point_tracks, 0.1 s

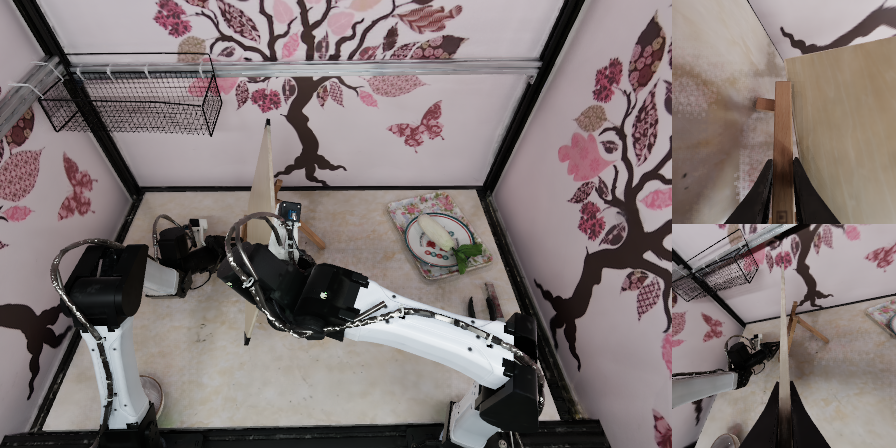R -111 45 649, -27 -37 89, 94 12 33, 8. L -272 54 1017, 65 -32 69, 44 -59 -68, 20. Camera 873, 1 -64 -77
0: (281.8, 285.1, 0.542)
1: (264.6, 248.9, 0.644)
2: (280.4, 250.5, 0.653)
10: (198.0, 260.7, 0.934)
11: (239.3, 239.7, 1.003)
12: (235.5, 247.7, 1.030)

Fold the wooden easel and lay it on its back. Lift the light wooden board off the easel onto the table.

0: (286.6, 279.1, 0.516)
1: (270.0, 237.9, 0.615)
2: (281.7, 239.4, 0.622)
10: (196.9, 261.1, 0.934)
11: (237.3, 242.6, 1.011)
12: (235.5, 246.7, 1.025)
